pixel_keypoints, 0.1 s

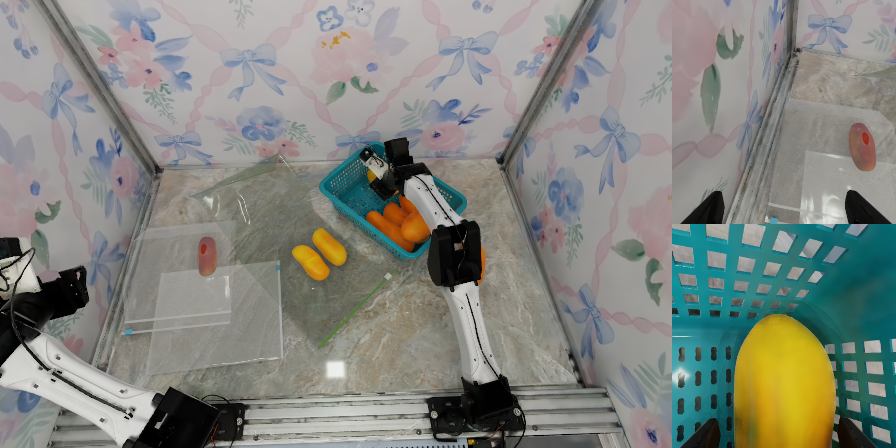R 149 -135 1132, -13 -8 99, 67 -74 3, 65. L -500 97 658, -22 -38 90, 96 -24 14, 74. Camera 918, -1 -55 -84

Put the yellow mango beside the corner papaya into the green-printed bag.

R558435504537455503557422504 L188641500254569501195591500
